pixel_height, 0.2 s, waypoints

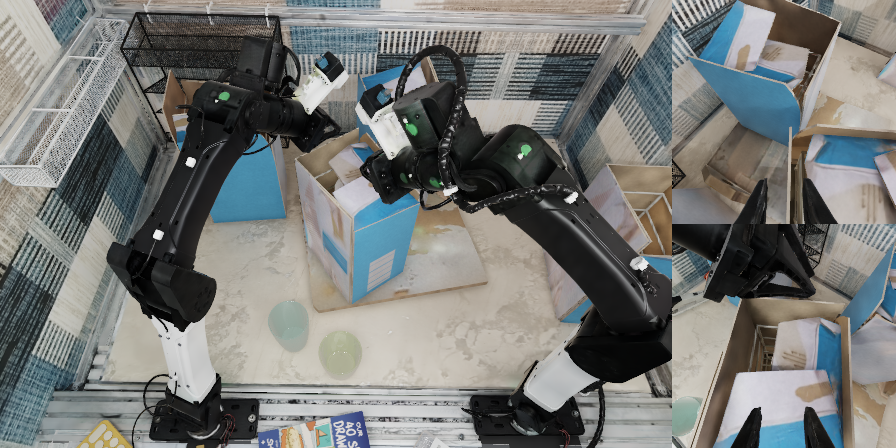R 50 481 437, -47 64 61, 79 -1 61, 28. L -22 513 564, 62 62 48, 59 3 -80, 25. Camera 861, -2 83 56, 100 2 0

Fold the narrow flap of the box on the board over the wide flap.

R359162394499506500501 L315115365497482499501
